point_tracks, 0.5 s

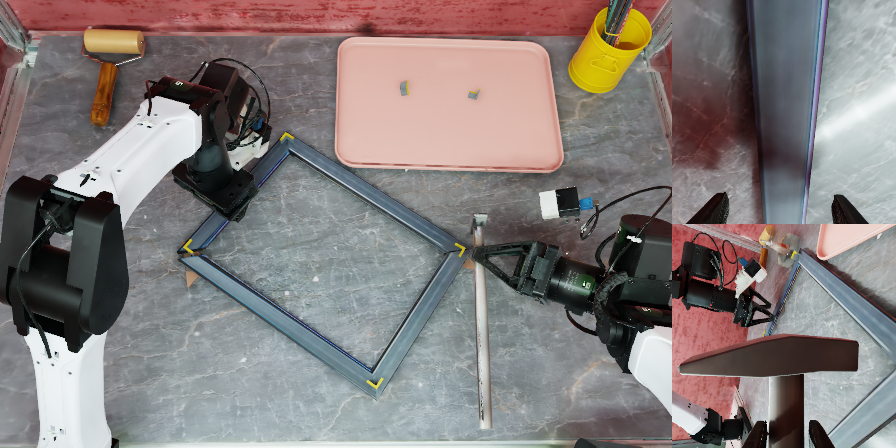R 196 42 755, -85 -27 46, 41 22 89, 20. L -173 -32 887, -1 42 91, 81 54 -24, 58. Camera 836, 1 -40 -92
0: (581.4, 286.2, 0.700)
1: (483.1, 253.8, 0.737)
2: (488.6, 259.0, 0.773)
10: (208.5, 162.7, 0.779)
11: (242.5, 216.7, 0.878)
12: (203.9, 190.0, 0.897)

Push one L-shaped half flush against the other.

0: (581.4, 286.2, 0.700)
1: (484.5, 255.1, 0.746)
2: (487.3, 257.8, 0.764)
10: (211.8, 166.7, 0.790)
11: (242.5, 217.8, 0.891)
12: (208.9, 194.5, 0.907)
